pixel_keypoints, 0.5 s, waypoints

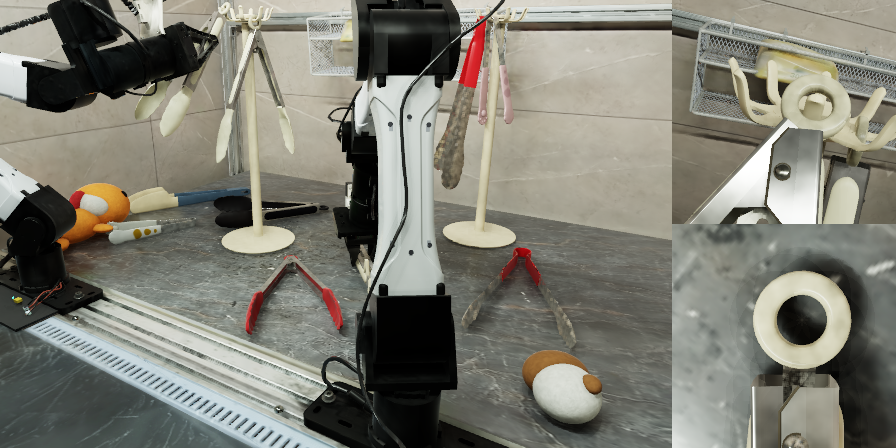R 44 59 881, -6 77 63, 99 -5 15, 25. L -203 -285 811, 56 -45 69, 77 -1 -64, 13. Camera 372, 0 -94 -34

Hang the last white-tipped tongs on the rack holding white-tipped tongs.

R533405466519499466530499463 L313263505379233509371238499
